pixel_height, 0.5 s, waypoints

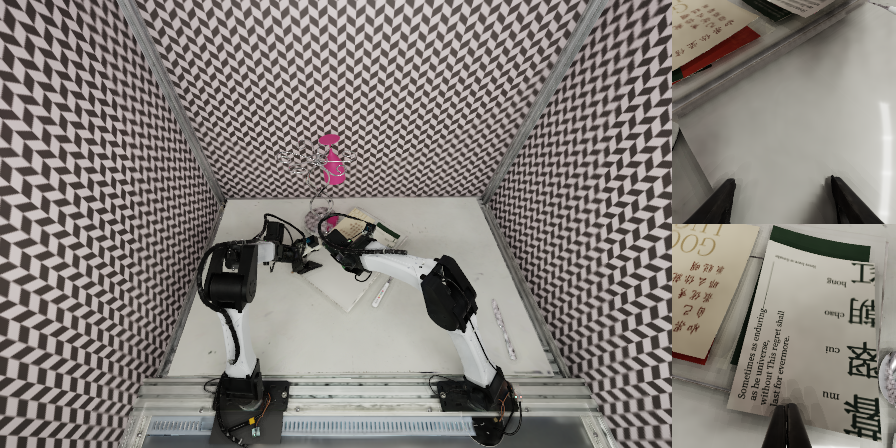R 84 804 511, 28 75 60, 90 2 -44, 0. L -82 854 532, 80 55 22, 21 9 -97, 63. Camera 881, -1 78 63, 100 1 0

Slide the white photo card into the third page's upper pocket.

R364257061491498502500 L316261014496498506501
